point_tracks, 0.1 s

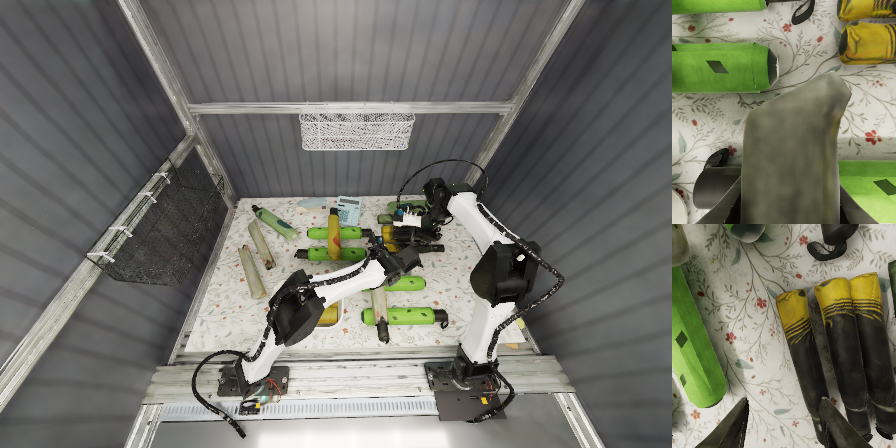R 287 50 801, -24 57 79, 27 -74 61, 49. L 137 165 777, -3 13 99, 100 0 3, 42. Camera 795, -1 -63 -77
0: (433.0, 218.5, 0.706)
1: (413.3, 245.1, 0.780)
2: (414.2, 230.5, 0.822)
10: (382.2, 273.5, 0.658)
11: (382.9, 270.2, 0.777)
12: (365.7, 270.3, 0.776)

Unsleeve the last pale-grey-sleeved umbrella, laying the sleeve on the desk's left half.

0: (433.0, 218.5, 0.706)
1: (413.3, 245.1, 0.779)
2: (414.2, 230.4, 0.822)
10: (383.7, 264.8, 0.618)
11: (378.3, 262.3, 0.737)
12: (372.4, 262.5, 0.737)
